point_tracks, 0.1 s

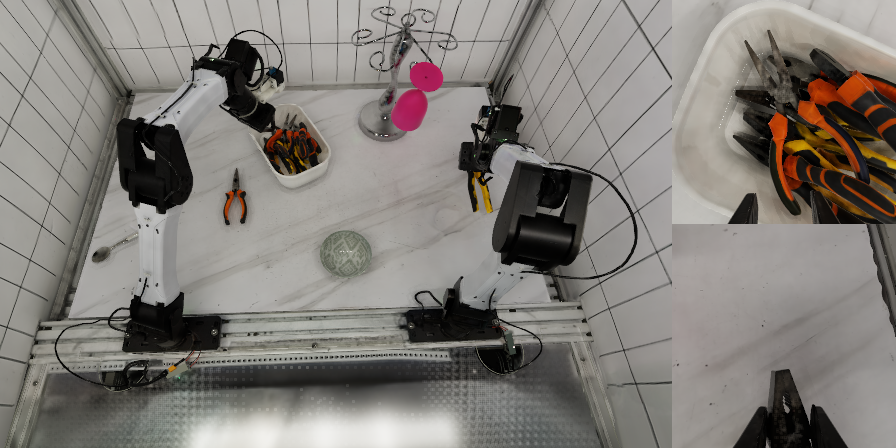R 347 -166 946, 12 -15 98, 99 9 -10, 25. L -178 -254 963, 25 17 95, 81 50 -30, 29. Camera 845, 1 -47 -88
0: (487.4, 157.2, 0.828)
1: (465.0, 157.5, 0.948)
2: (483.4, 158.7, 0.944)
10: (243.9, 102.6, 0.849)
11: (273.7, 128.9, 0.956)
12: (259.4, 120.8, 0.970)

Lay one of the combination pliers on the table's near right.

0: (486.7, 162.1, 0.874)
1: (471.8, 162.6, 0.993)
2: (479.7, 162.7, 0.990)
10: (244.1, 102.5, 0.849)
11: (274.0, 128.8, 0.956)
12: (259.3, 120.4, 0.971)
